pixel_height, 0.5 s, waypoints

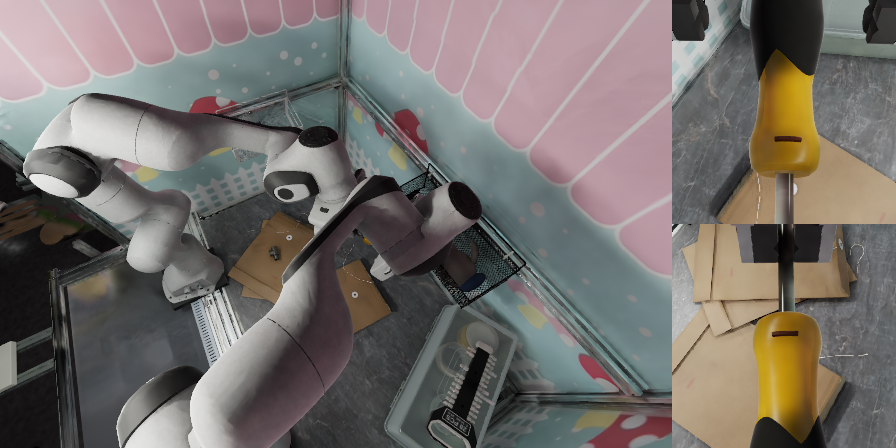R 127 647 316, -28 94 17, 51 0 86, 65. L 46 648 363, 28 95 -16, -50 0 -86, 6. Camera 1087, 0 86 51, 100 0 0

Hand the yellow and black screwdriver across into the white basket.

R392244464500500500501 L352229443500500500494
